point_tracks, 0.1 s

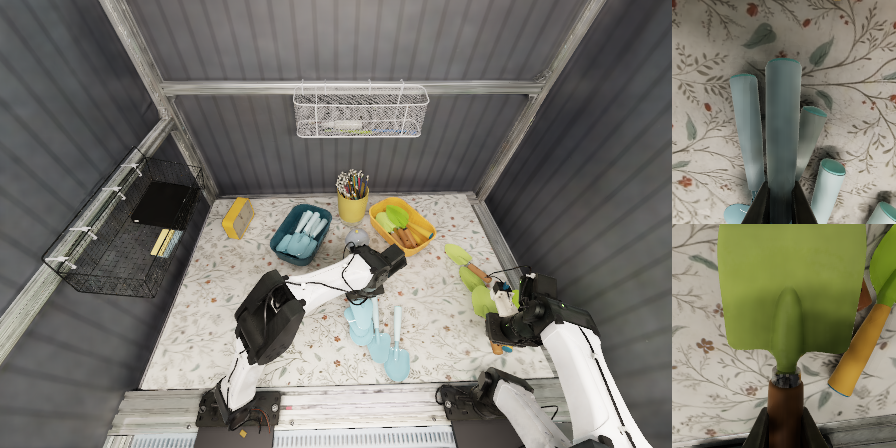R 420 291 679, 4 49 87, 99 11 -11, 23. L 71 203 776, -7 41 91, 98 -14 13, 16. Camera 799, -1 -63 -78
0: (520.4, 327.2, 0.575)
1: (485.4, 332.0, 0.681)
2: (502.2, 334.5, 0.677)
10: (366.1, 282.6, 0.667)
11: (365.1, 289.6, 0.779)
12: (353.5, 291.7, 0.774)

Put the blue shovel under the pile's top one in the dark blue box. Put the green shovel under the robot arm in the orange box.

0: (522.7, 313.5, 0.551)
1: (490.1, 322.5, 0.656)
2: (498.1, 323.1, 0.654)
10: (358.1, 268.6, 0.646)
11: (356.4, 277.2, 0.758)
12: (349.8, 278.1, 0.756)
